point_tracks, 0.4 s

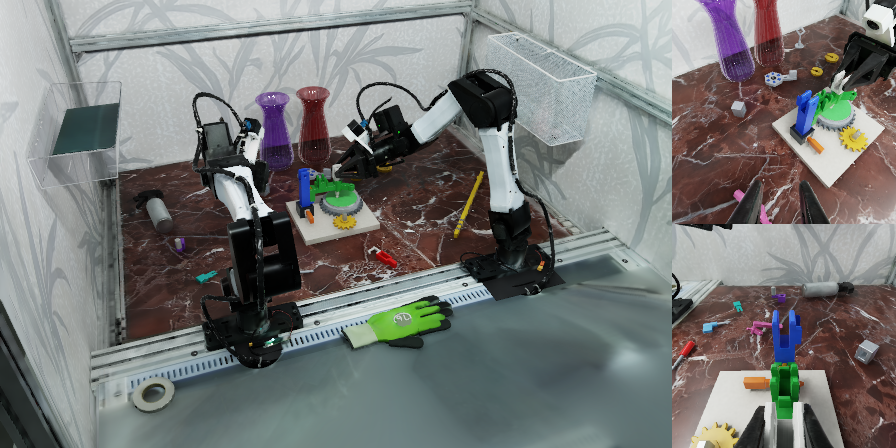R 4 -135 1412, -91 40 -12, -34 -55 76, 22. L -170 -114 1229, 29 -12 95, 95 19 -26, 26. Camera 861, 0 -80 -60
0: (379.7, 153.2, 1.427)
1: (340.5, 175.2, 1.397)
2: (334.9, 167.3, 1.428)
10: (235.0, 174.7, 1.115)
11: (269.2, 174.6, 1.223)
12: (250.6, 171.1, 1.235)

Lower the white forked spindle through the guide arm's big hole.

0: (379.6, 153.7, 1.428)
1: (341.6, 177.3, 1.391)
2: (333.7, 166.4, 1.436)
10: (236.0, 175.4, 1.121)
11: (270.6, 176.5, 1.230)
12: (248.9, 173.1, 1.243)
